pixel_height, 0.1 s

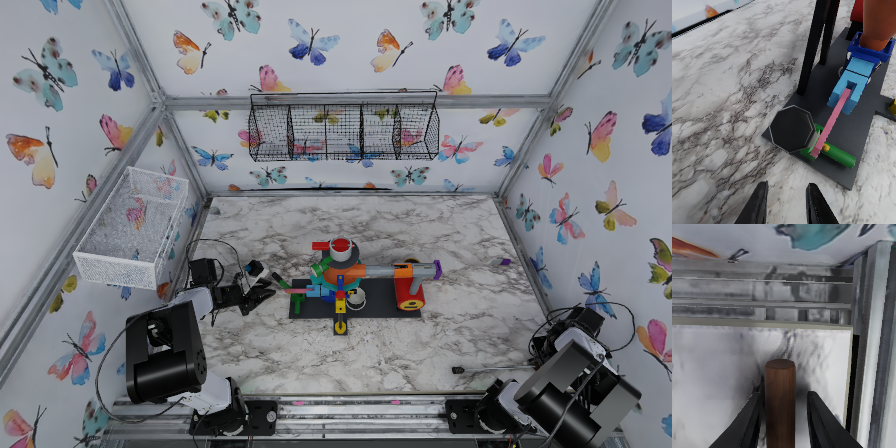R 550 863 226, 34 94 1, 3 0 -100, 38. L -192 798 416, 74 50 44, 52 -1 -86, 29. Camera 881, 0 77 63, 100 0 0

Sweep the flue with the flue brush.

R549366018501499500473 L269289083500500500501
